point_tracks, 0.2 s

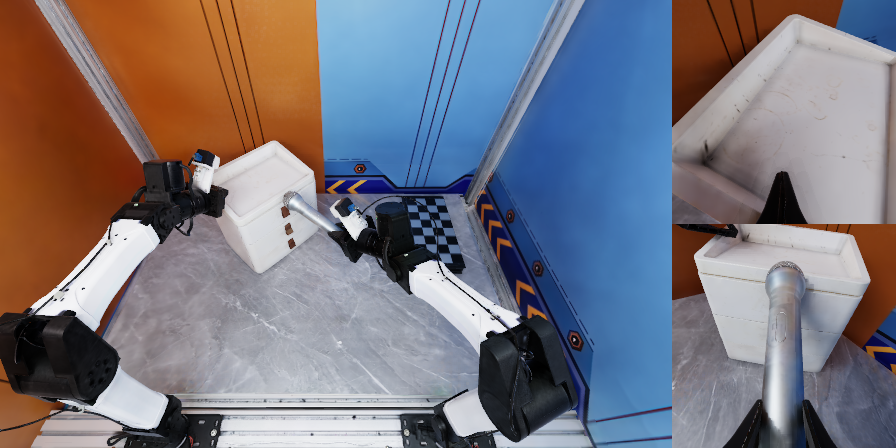R 0 17 724, -72 -21 66, 60 -68 43, 28. L -293 -81 750, 28 -29 91, 94 25 -21, 0. Camera 795, -1 -65 -76
0: (374.4, 243.1, 0.645)
1: (330.4, 237.5, 0.714)
2: (341.8, 224.4, 0.735)
10: (190.0, 203.5, 0.640)
11: (227.5, 193.9, 0.748)
12: (220.9, 192.2, 0.752)

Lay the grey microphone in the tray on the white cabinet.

0: (375.3, 240.6, 0.639)
1: (333.8, 229.3, 0.711)
2: (338.6, 223.7, 0.719)
10: (191.4, 205.8, 0.648)
11: (228.6, 197.6, 0.757)
12: (222.0, 195.8, 0.761)
